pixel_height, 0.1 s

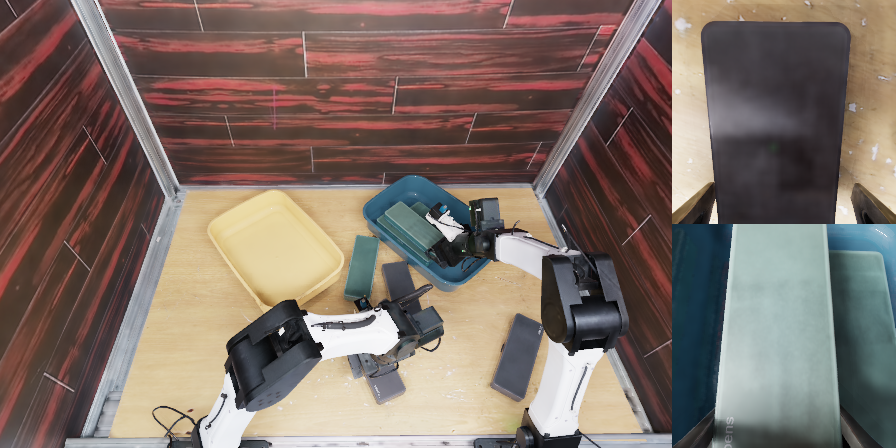R 265 839 603, -42 76 50, 76 -1 65, 68. L 84 872 328, -10 96 25, 93 0 38, 91. Camera 896, 0 78 63, 100 0 0

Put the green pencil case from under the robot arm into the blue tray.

R437251040497500500488 L373356018500500500501
